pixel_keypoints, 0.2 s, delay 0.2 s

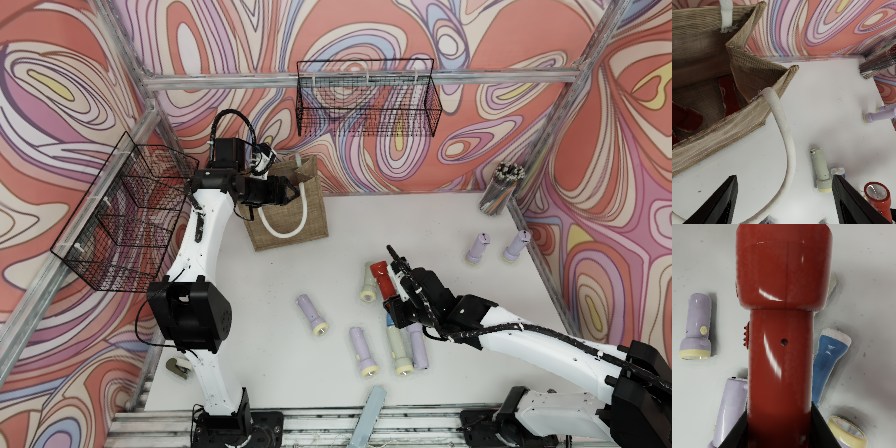R 140 197 802, -39 9 92, 89 -21 40, 36. L -134 -77 832, 53 0 85, 85 -5 -53, 71. Camera 882, -2 -63 -78

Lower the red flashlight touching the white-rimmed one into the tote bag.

R571589516532579505538575491 L415460475469460451444467475
